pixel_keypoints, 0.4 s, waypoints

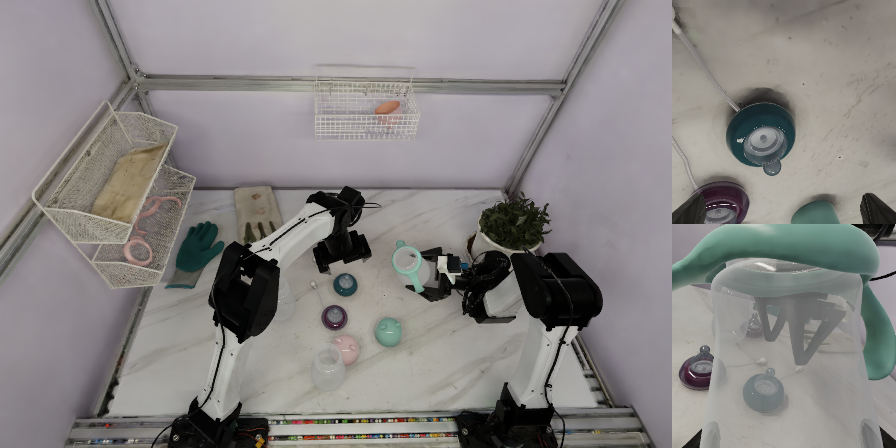R 191 116 879, -98 -15 10, 17 -91 37, 78. L 26 103 917, 19 56 81, 95 -33 0, 86. Camera 870, 2 -65 -76

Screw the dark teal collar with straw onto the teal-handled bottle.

R625582500575588508577554492 L507528520528559524488579502
